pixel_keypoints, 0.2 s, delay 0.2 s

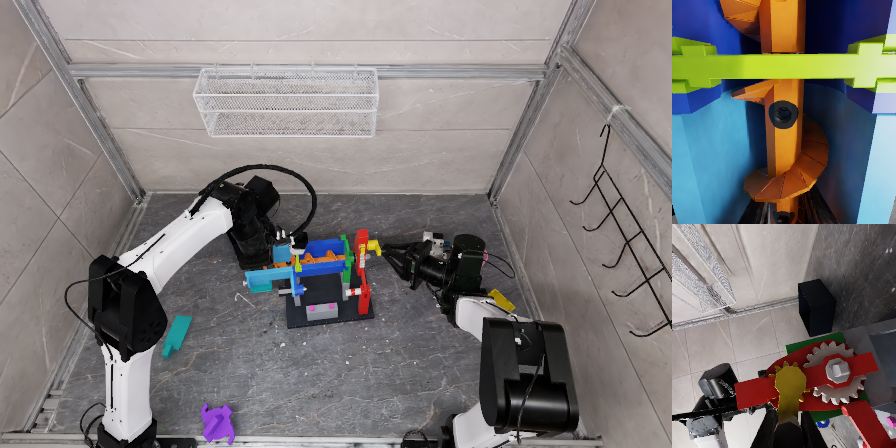R 120 62 845, -79 -33 51, 2 82 58, 16. L -166 97 870, 13 60 79, 13 78 -62, 24. Camera 873, 0 -65 -76

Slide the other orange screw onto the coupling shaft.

R601572500553534502552548498 L406498455424557462424537458
